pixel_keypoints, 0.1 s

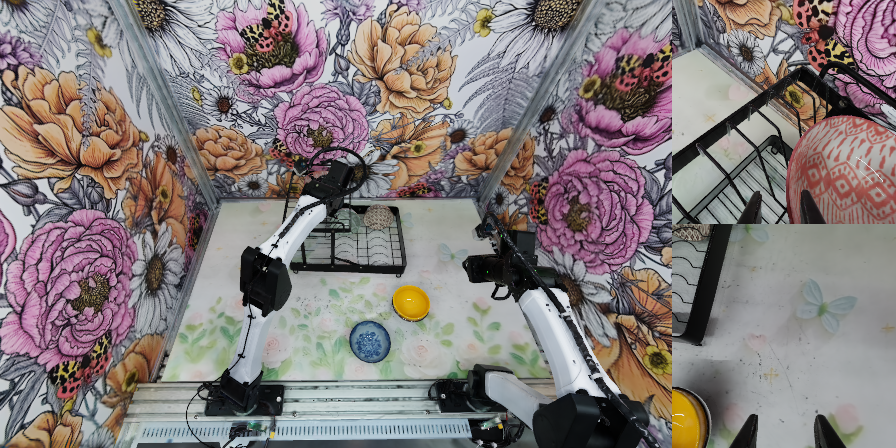R 382 114 802, -7 1 100, 100 -7 7, 33. L -87 -107 911, -44 -23 87, 77 -60 23, 20. Camera 892, 0 -64 -77

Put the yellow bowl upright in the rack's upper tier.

R662570500625561500646559500 L495460440486441446472453446
